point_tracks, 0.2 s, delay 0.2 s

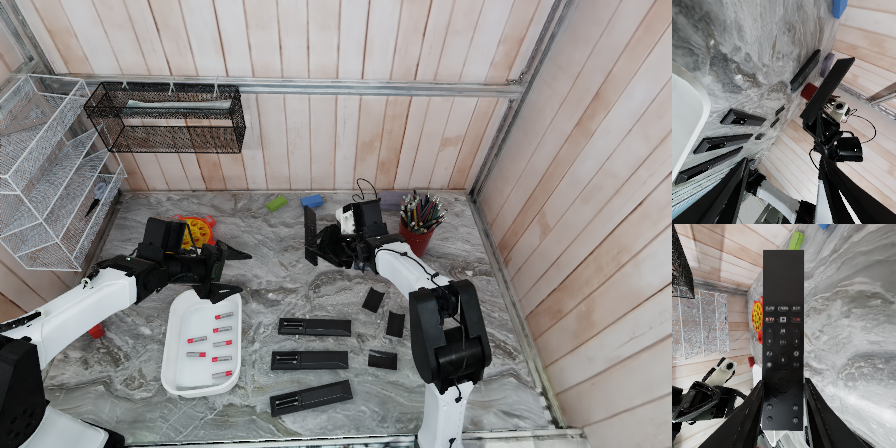R -52 58 913, -77 6 64, 56 55 62, 41. L -209 108 828, 75 13 64, 29 -94 -15, 75. Camera 879, 3 -64 -77
0: (353.8, 246.5, 0.836)
1: (307.1, 241.1, 0.894)
2: (321.9, 253.8, 0.932)
10: (186.6, 270.0, 0.751)
11: (247.0, 252.9, 0.821)
12: (236.0, 292.4, 0.836)

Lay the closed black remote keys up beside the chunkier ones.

0: (339.8, 241.8, 0.853)
1: (308.7, 243.4, 0.947)
2: (325.0, 249.9, 0.967)
10: (181.9, 280.5, 0.719)
11: (230.7, 285.7, 0.819)
12: (221.3, 306.2, 0.808)
